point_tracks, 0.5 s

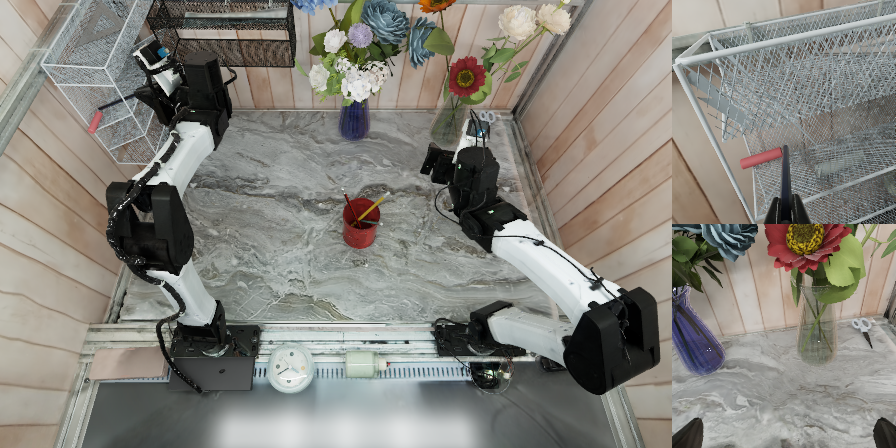R 261 -164 803, 7 -69 72, 99 14 4, 94. L -410 -275 759, -96 -22 18, 28 -75 59, 6. Camera 881, 0 -48 -88
0: (462.5, 183.5, 0.717)
1: (428.0, 146.9, 0.801)
2: (477.6, 154.6, 0.805)
10: (192.2, 102.9, 0.737)
11: (145.6, 90.9, 0.766)
12: (138.3, 97.4, 0.751)

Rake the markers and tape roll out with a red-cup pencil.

0: (462.5, 183.5, 0.717)
1: (428.0, 146.8, 0.801)
2: (477.6, 154.6, 0.805)
10: (210.2, 111.8, 0.651)
11: (165.4, 87.5, 0.688)
12: (158.0, 93.7, 0.679)
